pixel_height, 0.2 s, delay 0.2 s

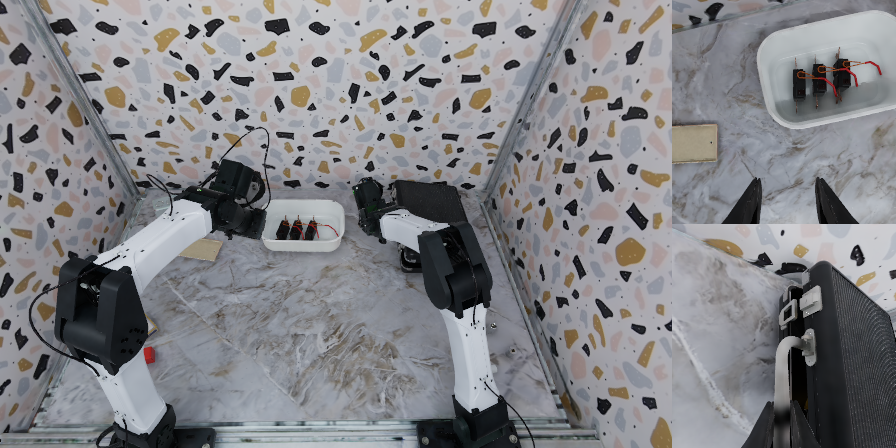R 166 773 705, 34 63 70, 87 -49 2, 10. L -184 676 579, 11 84 54, 98 1 -22, 40. Camera 855, 2 75 66, 100 -3 0

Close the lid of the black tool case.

R383222061503501500495 L253226179500500500501
